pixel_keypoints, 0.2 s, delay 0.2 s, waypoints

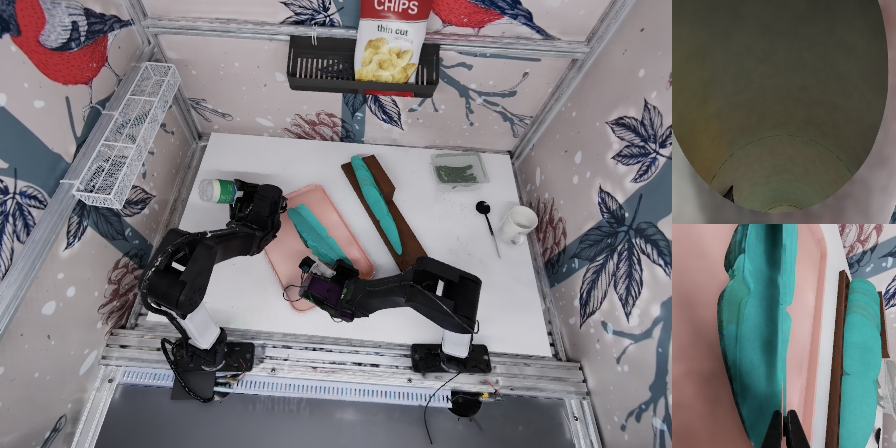R 12 113 999, 3 -47 88, 48 -77 -42, 2. L -283 -90 987, -63 -53 56, -36 84 40, 62. Camera 969, 2 -50 -87

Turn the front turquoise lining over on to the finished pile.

R507601507508561501511556504 L422486501399462492403443509
